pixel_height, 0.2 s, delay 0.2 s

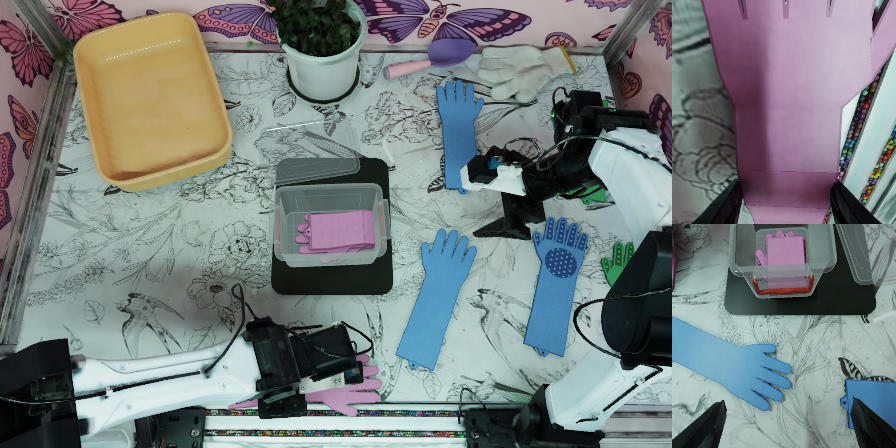R 233 737 333, -64 76 -2, -3 0 100, 91. L -74 835 69, -1 100 0, 6 0 -100, 63. Camera 864, 1 93 38, 100 -1 0

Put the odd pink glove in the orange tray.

R478205127500500500501 L277369138501496497486
